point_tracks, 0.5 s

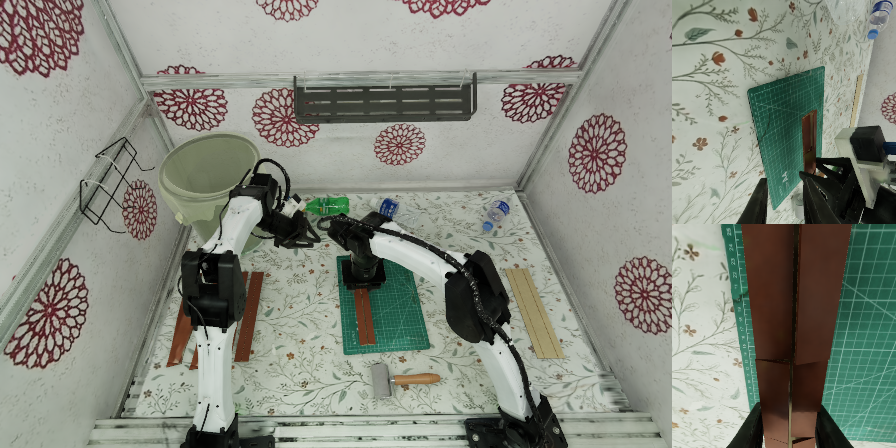R 65 168 903, -2 64 77, 100 -4 5, 36. L -63 46 932, 73 40 55, 68 -42 -60, 25. Camera 878, -2 -64 -77
0: (364.5, 263.1, 0.810)
1: (350.1, 289.0, 0.901)
2: (371.4, 287.9, 0.904)
10: (275.8, 223.1, 0.866)
11: (318.2, 237.8, 0.918)
12: (307.4, 244.4, 0.945)

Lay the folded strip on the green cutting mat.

0: (365.3, 269.6, 0.850)
1: (353.7, 294.1, 0.941)
2: (372.1, 292.8, 0.943)
10: (275.5, 225.6, 0.872)
11: (316.6, 242.6, 0.924)
12: (305.5, 249.2, 0.949)
